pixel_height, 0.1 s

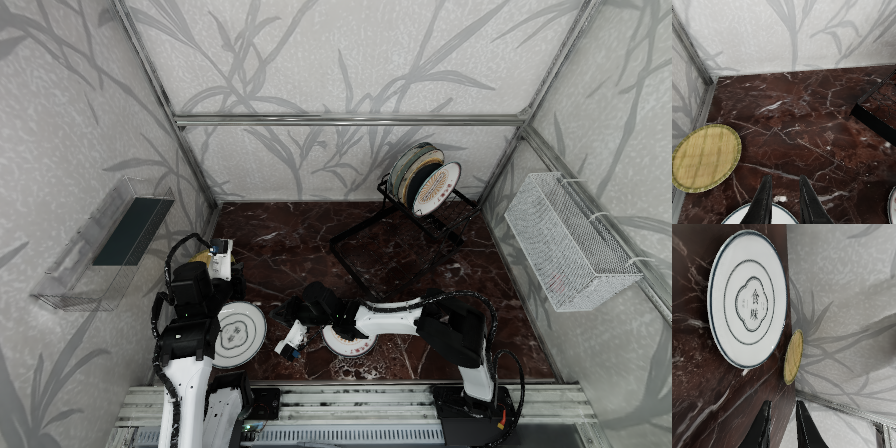R -168 777 310, -90 41 13, -40 -91 7, 18. L -252 627 378, 8 46 89, 100 0 -9, 18. Camera 897, 0 77 64, 100 0 0

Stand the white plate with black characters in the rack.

R272328070501484491501 L237267270500500500501
